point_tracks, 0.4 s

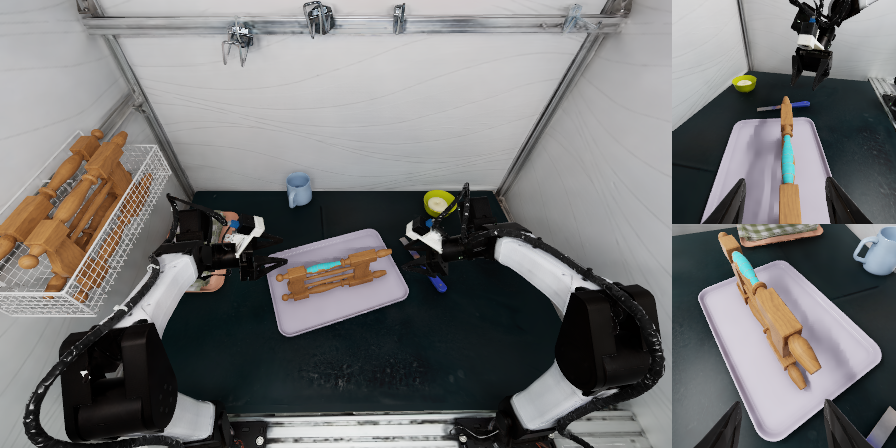R 184 84 759, -80 23 56, 23 -74 63, 57. L -130 61 684, 94 -6 34, 27 74 -61, 57. Camera 795, 0 -64 -77
0: (457.3, 248.4, 0.692)
1: (407.5, 269.9, 0.734)
2: (409.8, 245.1, 0.783)
10: (223.0, 256.1, 0.644)
11: (281.8, 264.9, 0.661)
12: (276.6, 237.9, 0.708)

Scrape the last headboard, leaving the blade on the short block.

0: (474.1, 263.0, 0.674)
1: (418.8, 264.5, 0.742)
2: (432.9, 243.4, 0.779)
10: (226.0, 262.1, 0.659)
11: (283.5, 270.8, 0.675)
12: (278.3, 243.8, 0.724)
